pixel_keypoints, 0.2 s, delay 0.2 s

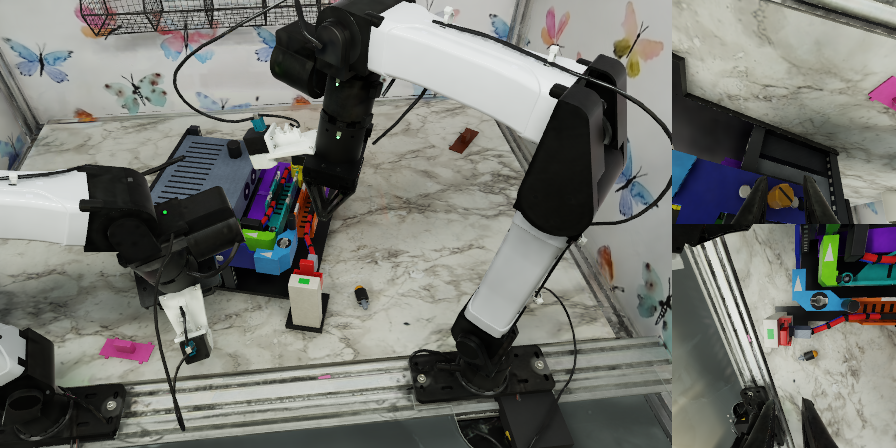R -14 -23 646, -19 75 63, 18 -60 78, 21. L -206 94 703, -1 37 93, -94 31 -13, 27. Camera 685, -1 -69 -72

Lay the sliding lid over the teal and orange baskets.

R507356500486486503492462497 L305564522323626506349601513
